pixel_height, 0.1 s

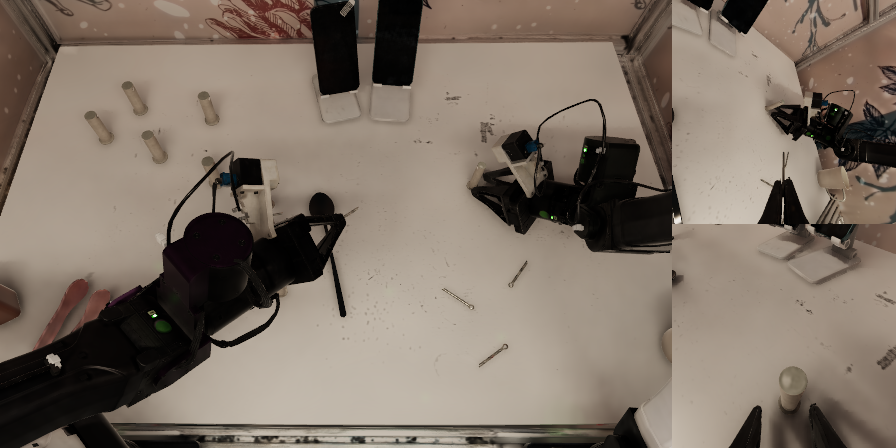R 237 674 403, -67 51 54, 63 1 77, 34. L -5 519 258, 70 31 64, 55 -81 -20, 2. Camera 700, -1 90 44, 100 1 0

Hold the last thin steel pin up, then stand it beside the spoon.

R482180028501503498501 L335223184500500500498
